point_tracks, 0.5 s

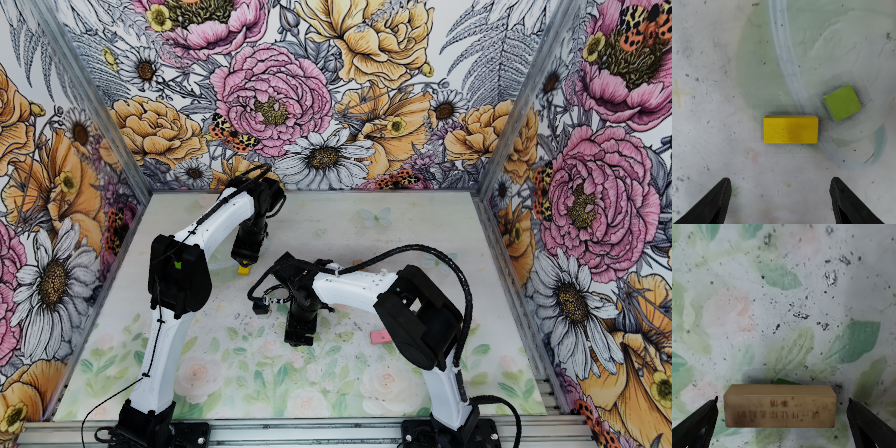R -99 251 893, -28 61 74, 2 -77 64, 93. L -240 79 976, -27 60 75, 10 -76 64, 72. Camera 884, 0 -65 -76
0: (307.0, 303.4, 0.805)
1: (294.0, 347.4, 0.857)
2: (298.4, 304.3, 0.929)
10: (252.1, 226.7, 0.886)
11: (252.0, 239.6, 1.005)
12: (243.3, 267.2, 0.946)

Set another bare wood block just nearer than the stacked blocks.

0: (307.7, 305.0, 0.807)
1: (294.4, 348.7, 0.860)
2: (299.1, 305.6, 0.932)
10: (252.2, 226.8, 0.886)
11: (252.1, 239.5, 1.006)
12: (243.2, 267.4, 0.946)
